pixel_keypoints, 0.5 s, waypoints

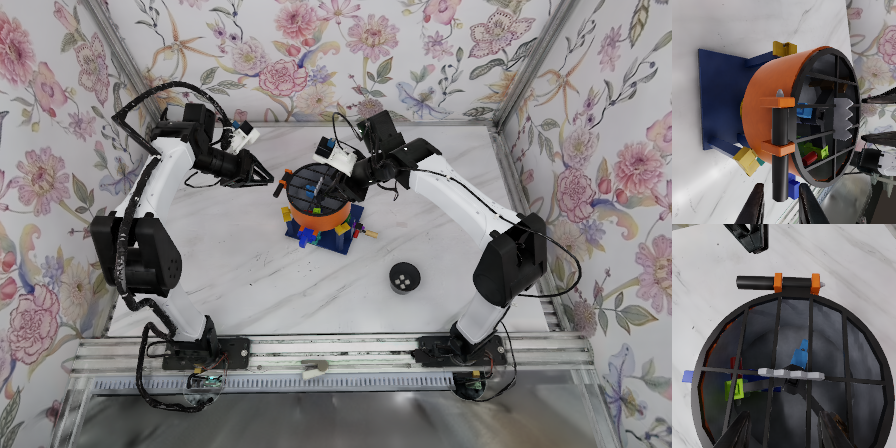R -7 -89 830, -68 18 71, 30 -82 49, 42. L -165 -105 842, 74 22 63, 67 -12 -74, 22. Camera 903, 0 -50 -87

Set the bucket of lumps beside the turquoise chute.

R541416489497454490506421493 L381415498434440499426444493
